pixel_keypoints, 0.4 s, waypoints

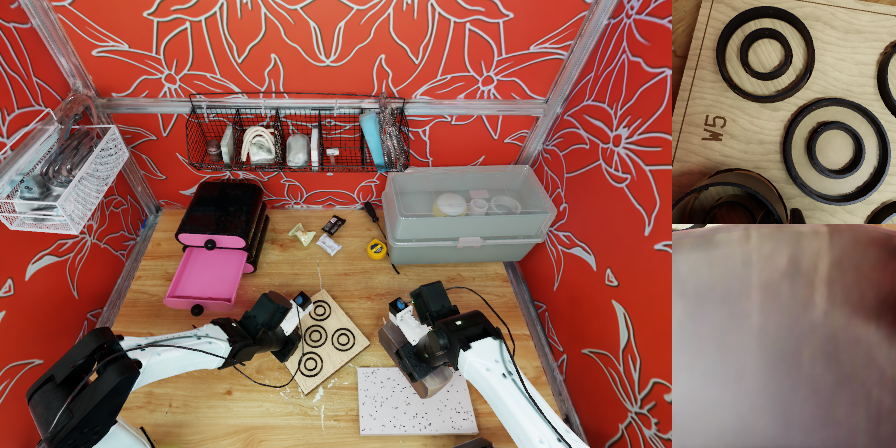R 170 286 749, -12 49 86, 85 -40 34, 65. L -101 275 866, 39 24 89, 73 51 -45, 5. Camera 877, -1 -66 -75

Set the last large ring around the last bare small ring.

R599683500572707510587691491 L432670505462671506457664502
